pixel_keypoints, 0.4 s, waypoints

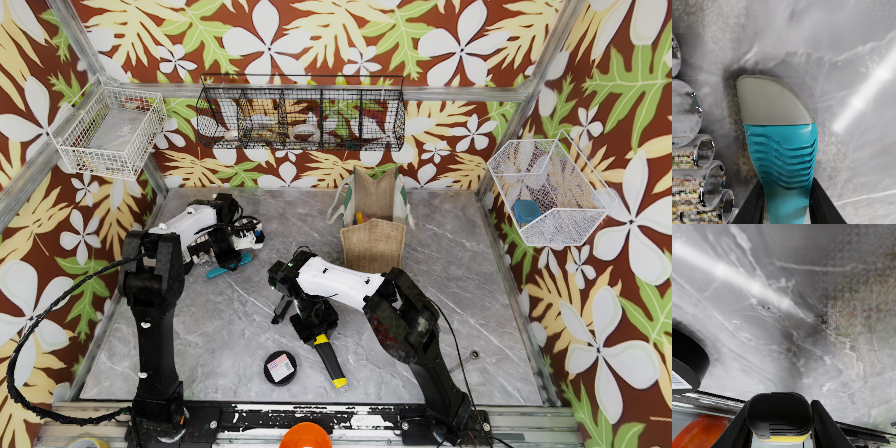R -41 287 833, 13 81 58, 87 -37 32, 38. L -316 121 1020, -1 63 78, 47 69 -55, 28. Camera 886, 0 -63 -78

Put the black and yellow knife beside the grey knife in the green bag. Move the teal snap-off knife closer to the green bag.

R486601415486652440494646426 L387524498398563505396557490
